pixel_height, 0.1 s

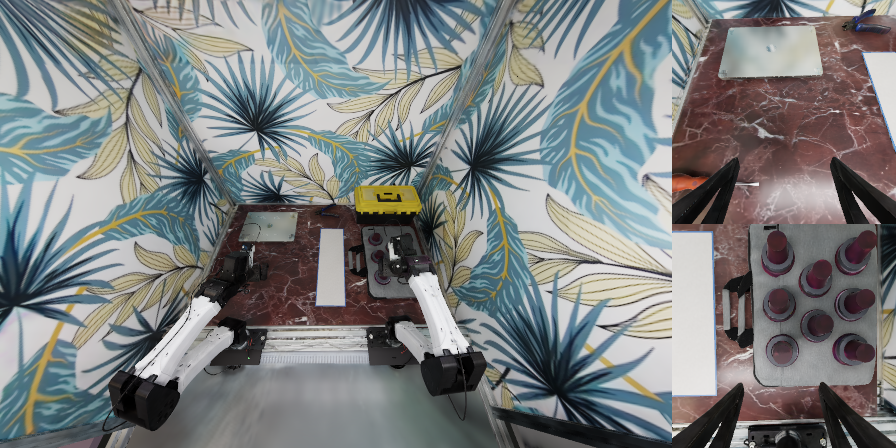R 235 717 335, 0 92 39, 100 0 -1, 76. L -328 748 354, 0 73 68, 100 0 0, 92. Camera 888, 1 79 62, 100 -2 0

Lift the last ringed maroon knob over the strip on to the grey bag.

R391270178499499501502 L256266140500500500502
